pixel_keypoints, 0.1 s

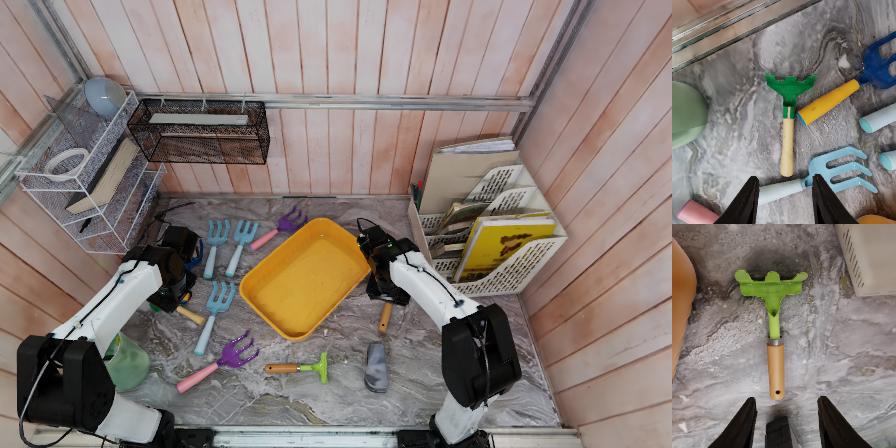R 142 183 898, 18 47 86, 93 20 -31, 42. L -404 179 876, -36 43 83, 43 -72 55, 38. Camera 933, 0 -61 -79

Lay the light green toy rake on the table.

R554580482544597487571609484 L337587500347592502329625498
